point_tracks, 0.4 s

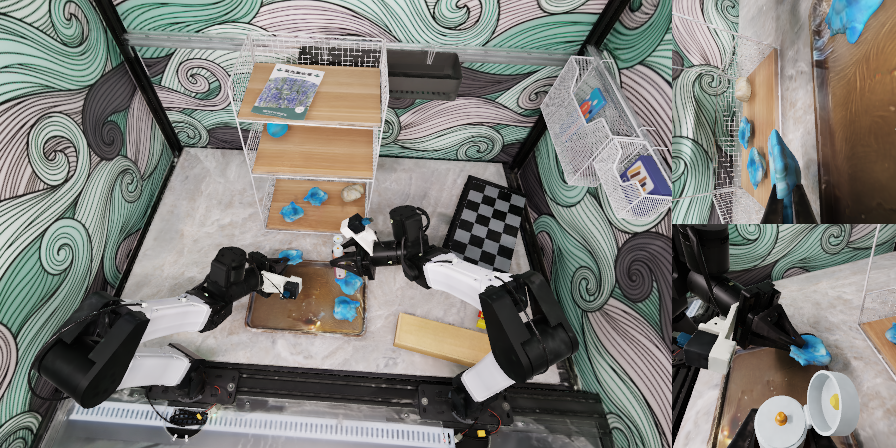R 1 77 835, -95 10 31, 16 -68 71, 27. L -130 97 908, 61 -28 74, -7 91 40, 5. Camera 894, 1 -56 -83
0: (387.4, 253.3, 0.798)
1: (334.7, 265.1, 0.818)
2: (337.9, 249.8, 0.852)
10: (246.7, 281.4, 0.819)
11: (284.5, 266.8, 0.913)
12: (284.6, 258.2, 0.903)

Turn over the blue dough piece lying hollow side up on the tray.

0: (387.4, 253.2, 0.798)
1: (335.6, 260.6, 0.828)
2: (337.0, 254.1, 0.842)
10: (246.4, 281.4, 0.821)
11: (286.8, 265.8, 0.906)
12: (282.2, 259.7, 0.911)
